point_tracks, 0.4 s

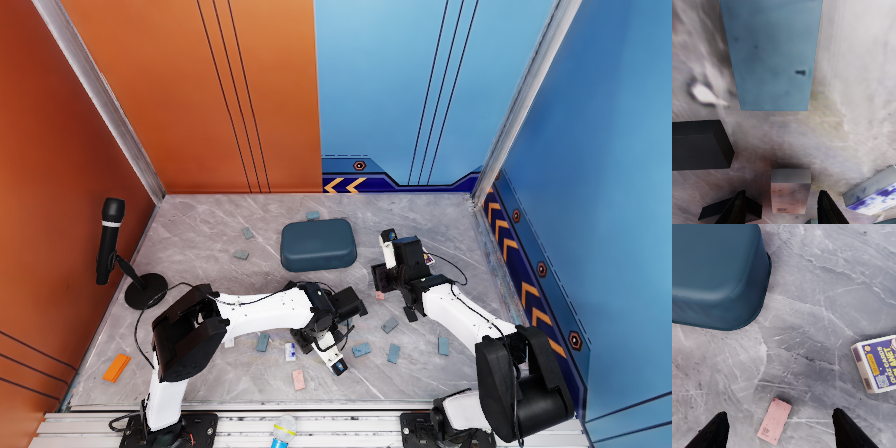R 135 122 894, -20 -5 98, 96 -23 19, 65. L -62 295 865, -11 50 86, -79 47 -38, 44. Camera 872, -1 -65 -76
0: (404.1, 278.6, 0.777)
1: (371.4, 273.3, 0.886)
2: (400.5, 265.4, 0.902)
10: (315.2, 326.2, 0.762)
11: (302.2, 344.7, 0.853)
12: (322.3, 329.9, 0.877)

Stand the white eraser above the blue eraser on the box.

10: (313.9, 328.3, 0.770)
11: (300.7, 346.6, 0.859)
12: (320.7, 332.1, 0.884)
